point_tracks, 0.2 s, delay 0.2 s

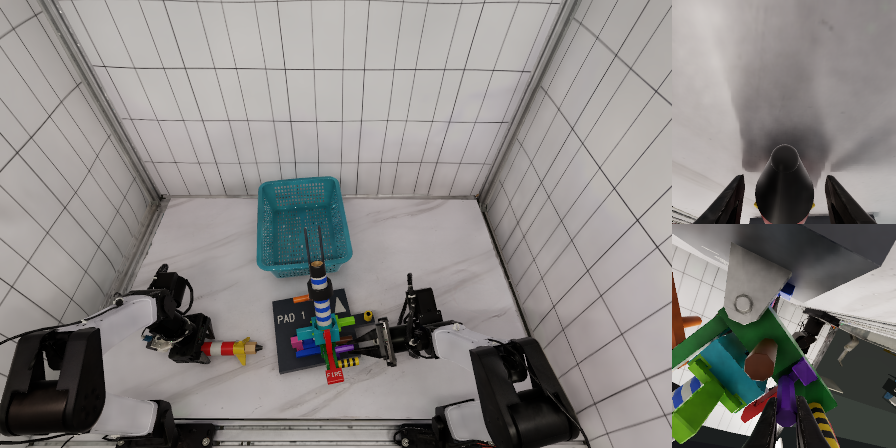R 39 278 784, -97 21 11, 18 95 -25, 13. L -322 312 869, 31 62 72, -1 -76 65, 56. Camera 886, 0 -65 -76
0: (406.0, 337.6, 0.771)
1: (352.0, 339.2, 0.788)
2: (354.8, 354.4, 0.780)
10: (177.0, 329.4, 0.782)
11: (211.0, 333.7, 0.893)
12: (204.0, 363.6, 0.844)

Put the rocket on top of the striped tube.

0: (406.0, 337.6, 0.771)
1: (352.5, 342.1, 0.787)
2: (354.2, 351.4, 0.782)
10: (177.0, 329.4, 0.781)
11: (209.5, 340.1, 0.882)
12: (205.6, 356.7, 0.855)
